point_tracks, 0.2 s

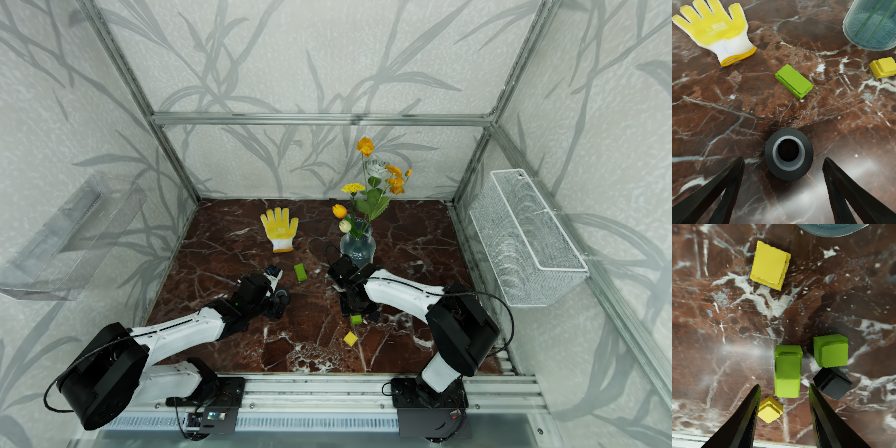R 60 266 860, -2 52 86, 99 -9 8, 49. L -196 232 886, 25 1 97, 92 32 -25, 81. Camera 886, 0 -64 -77
0: (358.7, 297.8, 0.757)
1: (344.2, 310.1, 0.857)
2: (366.0, 307.4, 0.863)
10: (255.5, 306.1, 0.770)
11: (289.2, 301.8, 0.874)
12: (262.3, 290.0, 0.899)

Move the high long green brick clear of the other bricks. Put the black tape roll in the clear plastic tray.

0: (359.2, 299.4, 0.758)
1: (345.0, 312.2, 0.857)
2: (366.6, 309.7, 0.862)
10: (255.6, 306.1, 0.770)
11: (289.0, 301.7, 0.874)
12: (262.5, 290.0, 0.898)
